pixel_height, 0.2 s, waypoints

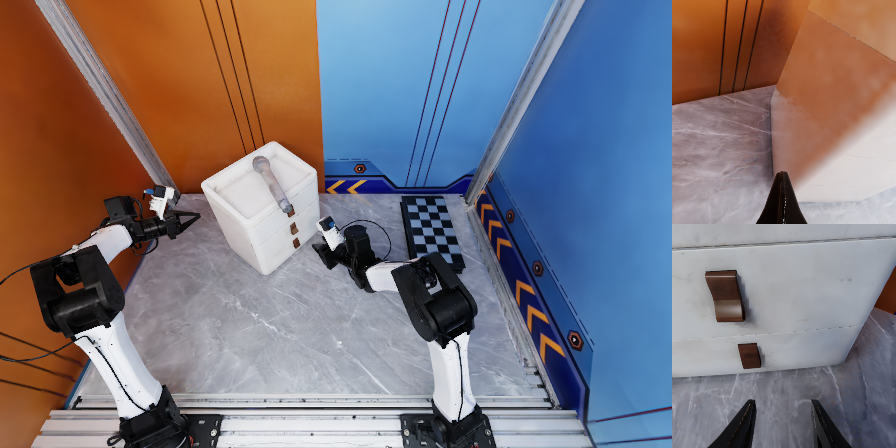R -53 716 531, -67 37 64, 69 1 72, 41. L -431 644 580, 75 26 61, 66 -36 -66, 0. Camera 795, -1 76 65, 100 1 0

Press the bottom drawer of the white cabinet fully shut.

done
